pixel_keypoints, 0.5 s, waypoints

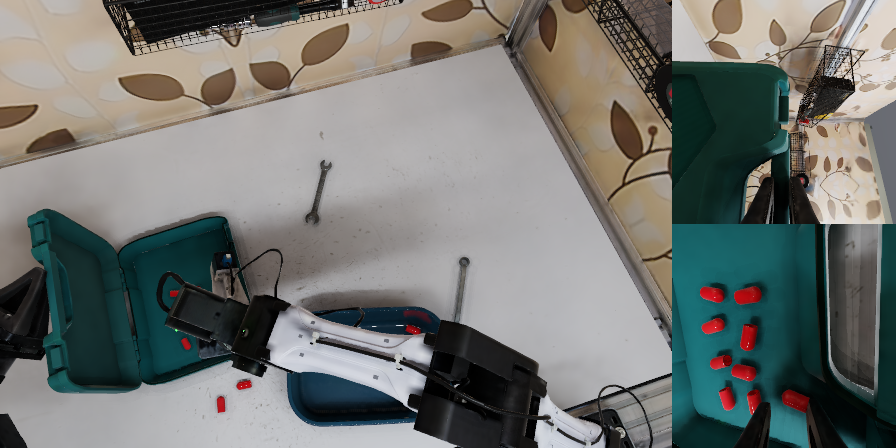R -185 169 736, -42 18 89, 90 -6 44, 26. L -370 71 569, 43 -85 29, -7 -35 -94, 14. Camera 768, 0 -37 -93

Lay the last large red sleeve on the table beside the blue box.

R439660300404642343441640342 L146720500201581512211587489
